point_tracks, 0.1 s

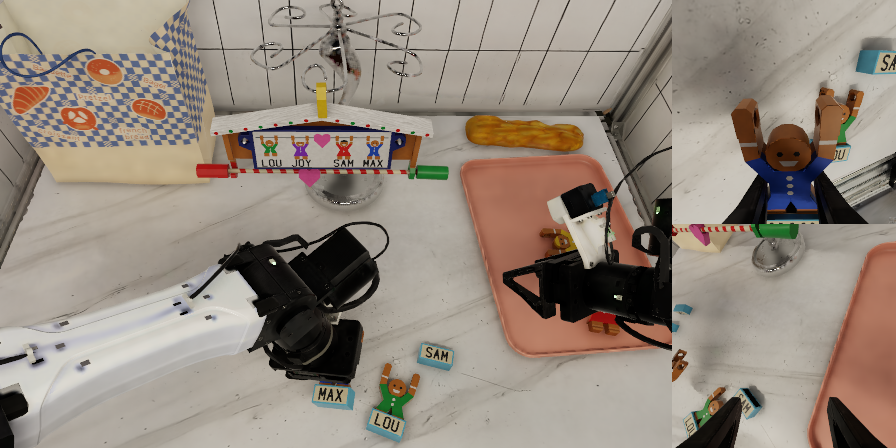R 250 63 637, -55 -8 83, 83 -17 54, 64. L 0 188 636, 29 57 77, 94 0 -34, 32. Camera 714, 1 -56 -83
0: (624.9, 290.4, 0.537)
1: (507.9, 279.9, 0.614)
2: (547.9, 265.7, 0.659)
10: (305.2, 332.8, 0.543)
11: (355.4, 371.6, 0.627)
12: (317.4, 367.6, 0.645)

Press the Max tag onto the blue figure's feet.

0: (637.2, 286.8, 0.543)
1: (526.6, 289.9, 0.633)
2: (566.9, 268.0, 0.668)
10: (323.4, 349.2, 0.550)
11: (335.0, 387.6, 0.644)
12: (320.3, 384.0, 0.648)
